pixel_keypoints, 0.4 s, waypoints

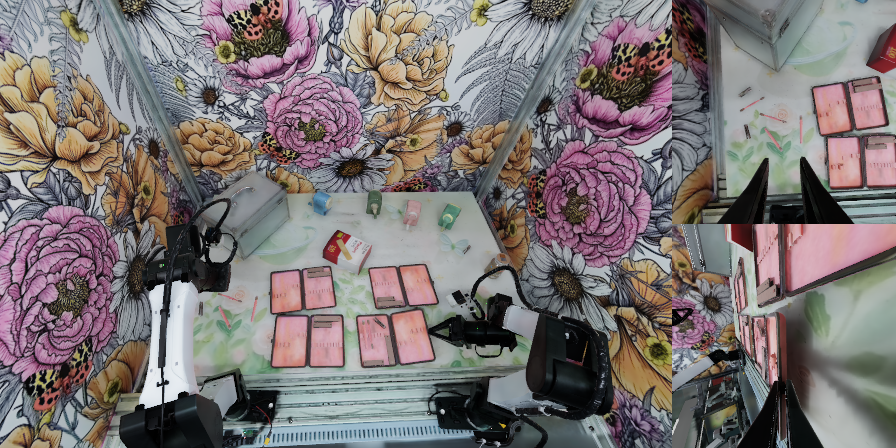R 278 306 849, -83 18 53, 54 53 65, 7. L -298 138 765, -1 21 98, 100 4 0, 31. Camera 885, 2 -64 -76

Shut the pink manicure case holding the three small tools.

R644658463601664485604668473 L364577500393581500377579500
